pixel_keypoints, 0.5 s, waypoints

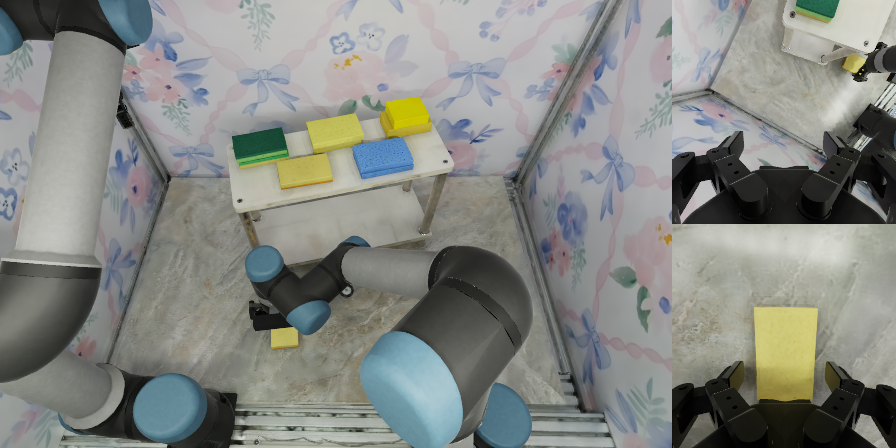R -135 240 1042, 3 57 82, -99 10 -3, 85. L -406 -216 777, 2 57 82, 50 71 -51, 85. Camera 1034, -2 -57 -82

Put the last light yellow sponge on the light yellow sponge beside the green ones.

R442621515470646513427653513 L255245500294354502282309498
